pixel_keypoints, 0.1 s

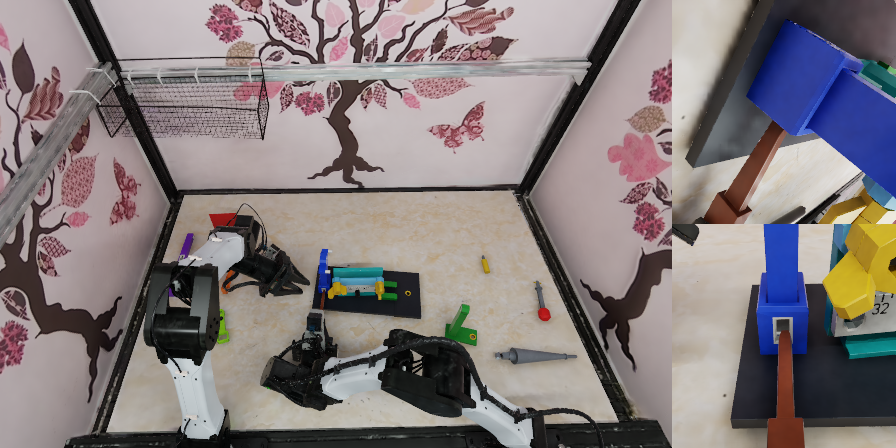R -41 247 921, 10 -58 81, 100 7 -7, 13. L -86 152 922, 78 43 46, 58 -77 -27, 23. Camera 894, 0 -64 -77

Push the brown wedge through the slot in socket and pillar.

R477713501480648501488649502 L423564500469584501461599499
